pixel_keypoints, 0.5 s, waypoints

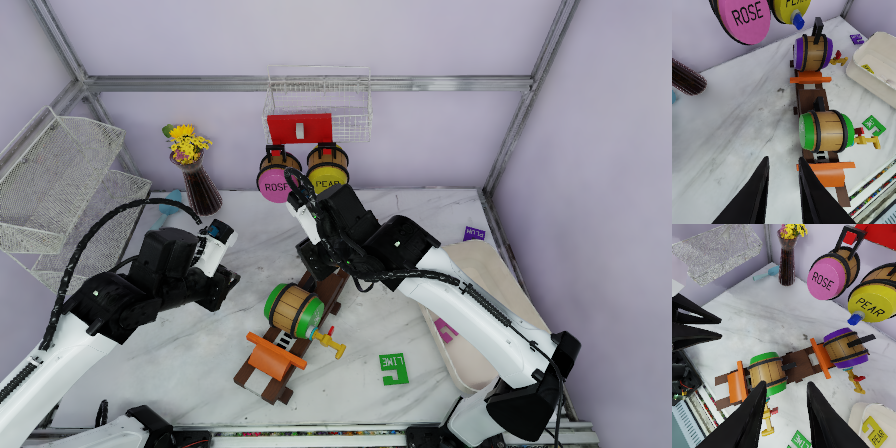R -46 43 686, -47 3 88, 74 -54 41, 38. L -211 101 718, 35 -1 94, 87 38 -31, 29. Camera 884, 0 -64 -77

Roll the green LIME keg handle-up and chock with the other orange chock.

R503670611468701573481670583 L413516559450551545429535548
